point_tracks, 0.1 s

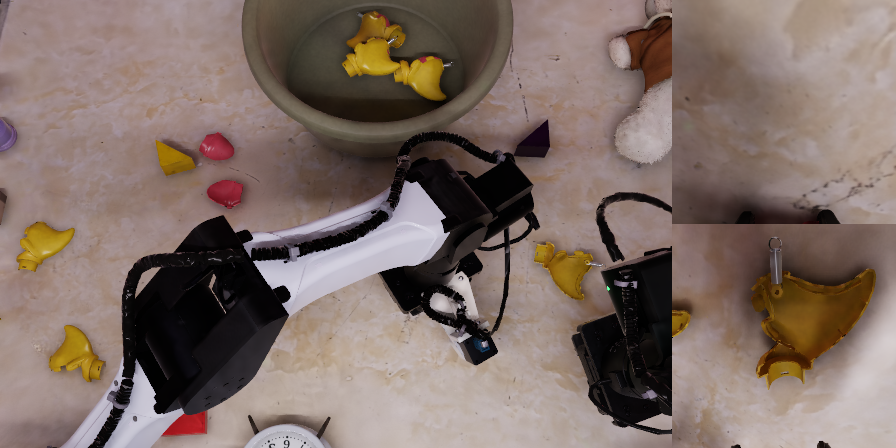R 277 149 776, -6 15 99, 32 94 -12, 36. L 104 80 870, 1 39 92, -87 46 -18, 31. Camera 850, -4 -39 -92
0: (646.5, 367.4, 0.658)
1: (582.8, 337.3, 0.780)
2: (601.8, 387.0, 0.773)
10: (432.8, 255.6, 0.759)
11: (403.9, 300.3, 0.865)
12: (439.6, 280.4, 0.874)

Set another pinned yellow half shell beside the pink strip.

0: (645.3, 368.0, 0.663)
1: (584.3, 336.9, 0.785)
2: (602.9, 387.2, 0.778)
10: (435.6, 255.6, 0.758)
11: (409.9, 299.7, 0.864)
12: (441.8, 282.1, 0.872)
